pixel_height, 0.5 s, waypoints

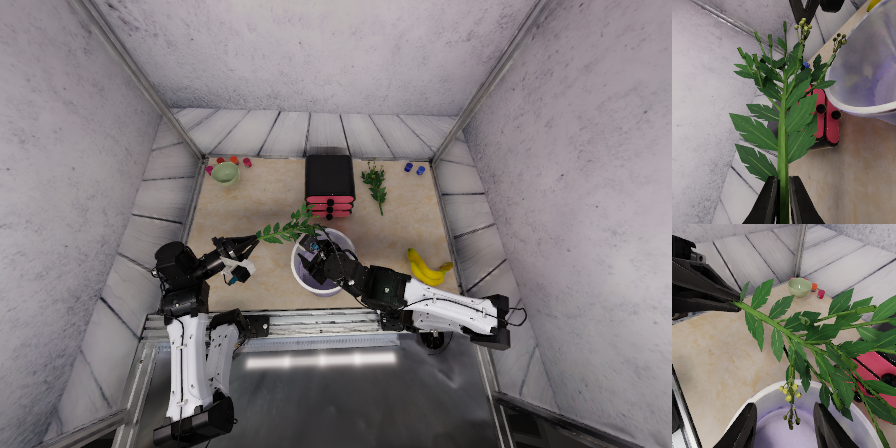R -43 596 185, -69 44 57, 60 -8 79, 40. L -199 615 215, 77 15 62, 20 86 -46, 7. Camera 900, 6 91 41, 100 -6 0

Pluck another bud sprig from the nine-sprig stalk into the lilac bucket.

R302244302499501502501 L253241286500500500493
